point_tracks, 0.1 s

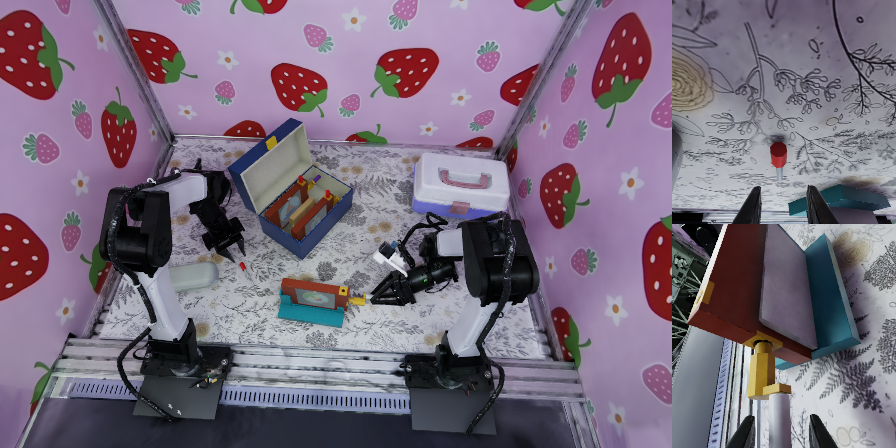R 98 179 893, -89 42 18, 11 -19 98, 33. L -264 83 978, 28 74 62, 83 -51 23, 27. Camera 911, 1 -56 -83
0: (421.8, 277.8, 0.871)
1: (376.1, 301.3, 0.867)
2: (376.1, 293.0, 0.919)
10: (215.8, 221.9, 0.904)
11: (245.3, 250.4, 0.983)
12: (229.5, 259.7, 0.973)

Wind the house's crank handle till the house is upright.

0: (421.8, 277.9, 0.871)
1: (376.1, 301.3, 0.867)
2: (376.0, 293.1, 0.918)
10: (217.6, 226.2, 0.915)
11: (246.7, 253.7, 0.995)
12: (231.0, 263.1, 0.984)
